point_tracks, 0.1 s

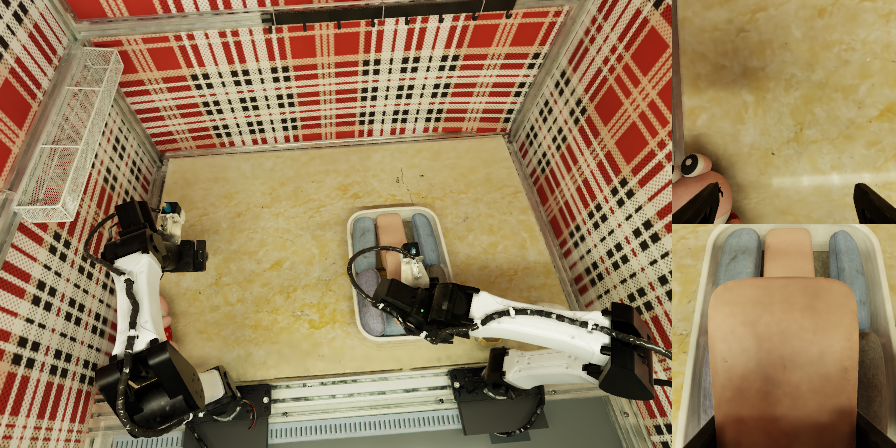R 154 140 867, -5 -16 99, 99 -9 4, 70. L -347 77 897, 2 11 99, 100 -4 -2, 89. Camera 977, -2 -51 -86
0: (419.2, 306.5, 0.749)
1: (385.1, 288.6, 0.865)
2: (424.7, 284.6, 0.869)
10: (161.0, 255.7, 0.778)
11: (208.9, 256.5, 0.896)
12: (162.2, 258.1, 0.898)

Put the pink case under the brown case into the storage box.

0: (421.0, 306.7, 0.759)
1: (398.1, 286.5, 0.877)
2: (419.6, 284.7, 0.877)
10: (161.0, 255.7, 0.778)
11: (208.9, 256.6, 0.896)
12: (162.3, 258.2, 0.898)
